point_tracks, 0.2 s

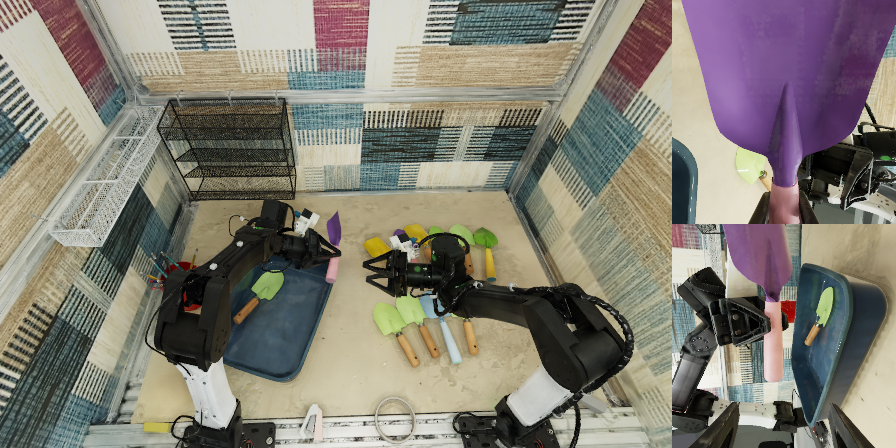R 84 118 828, -96 -2 26, 19 64 74, 64. L -4 78 862, 91 20 37, 41 -52 -74, 19. Camera 876, -1 -64 -77
0: (421.4, 275.6, 0.796)
1: (368.5, 262.7, 0.796)
2: (372.4, 281.4, 0.859)
10: (288.8, 246.6, 0.818)
11: (337.6, 251.3, 0.848)
12: (331.2, 258.4, 0.877)

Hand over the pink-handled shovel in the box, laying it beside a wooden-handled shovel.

0: (412.5, 270.7, 0.794)
1: (360.6, 255.2, 0.785)
2: (362.6, 272.3, 0.854)
10: (295.0, 241.1, 0.825)
11: (343.7, 244.1, 0.846)
12: (341.5, 247.8, 0.862)
